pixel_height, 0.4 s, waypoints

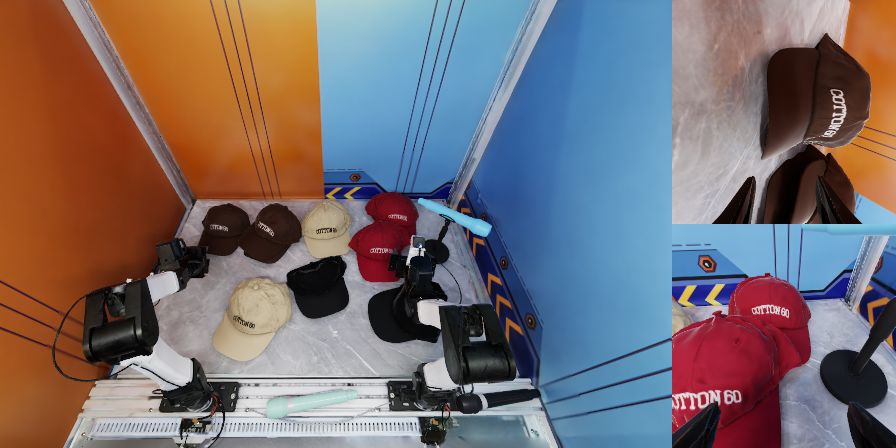R 245 771 526, 12 32 94, 99 -1 -12, 90. L -458 808 550, 1 61 79, 0 -79 61, 45. Camera 891, 0 76 65, 100 0 0

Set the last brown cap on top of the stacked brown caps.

R410254119500500500500 L206254051508502499499
